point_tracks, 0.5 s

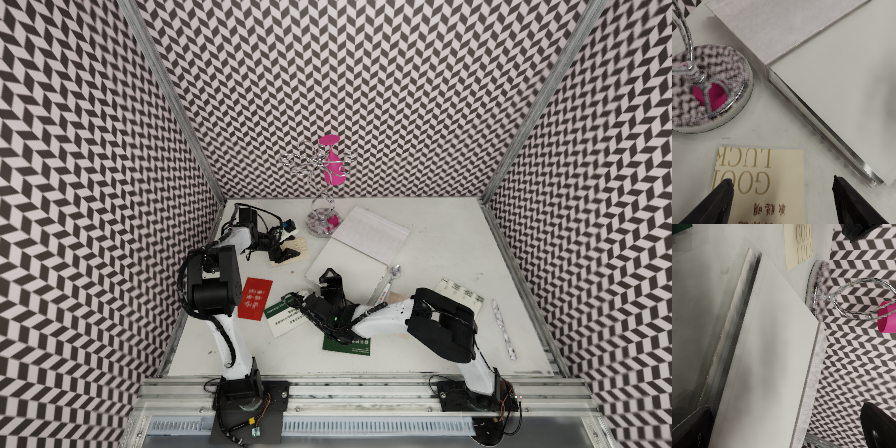R -15 194 894, -5 -44 90, -6 -90 -44, 93. L -149 78 972, 75 15 65, 33 77 -55, 67. Camera 881, -1 -63 -78
0: (332.9, 310.1, 0.786)
1: (332.5, 297.1, 0.919)
2: (330.1, 269.3, 0.869)
10: (262.6, 242.5, 0.894)
11: (297.0, 256.3, 0.948)
12: (291.0, 236.2, 0.996)

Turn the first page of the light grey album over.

0: (330.9, 303.2, 0.783)
1: (330.0, 289.7, 0.915)
2: (329.3, 262.0, 0.862)
